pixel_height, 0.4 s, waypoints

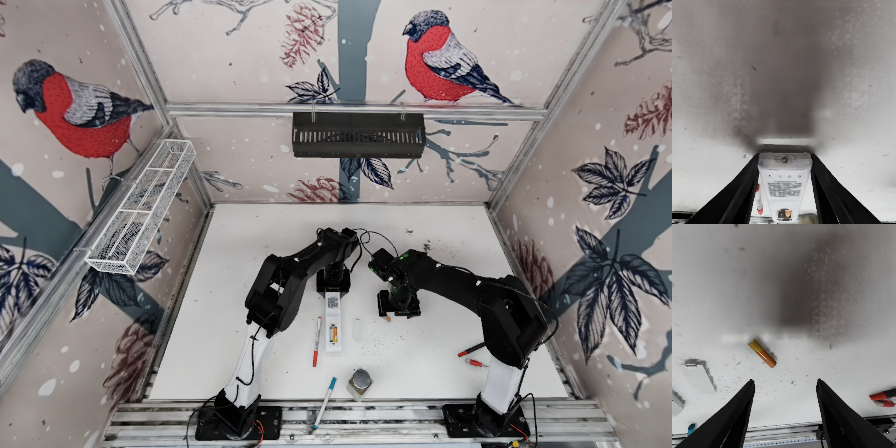R 192 838 358, 7 99 -7, 100 -7 1, 61. L 5 870 440, -1 99 -13, 100 2 2, 49. Camera 884, 1 76 64, 100 -2 0

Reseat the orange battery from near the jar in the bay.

R395309060515576497501 L335293008504502497457
